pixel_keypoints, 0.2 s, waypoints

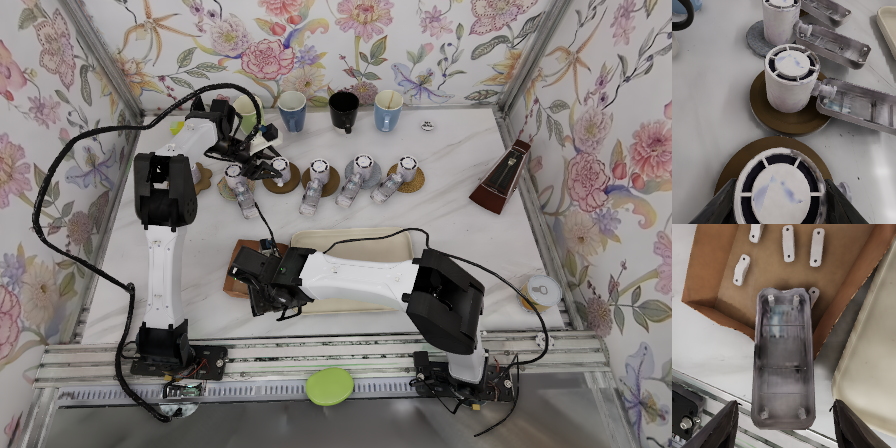R -137 165 836, -28 34 90, 93 -15 34, 65. L -158 -156 1037, 81 28 52, 7 83 -55, 53. Camera 878, 0 -50 -87

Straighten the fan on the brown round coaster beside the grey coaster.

R443596517414619513455606515 L400389500442428503442401498
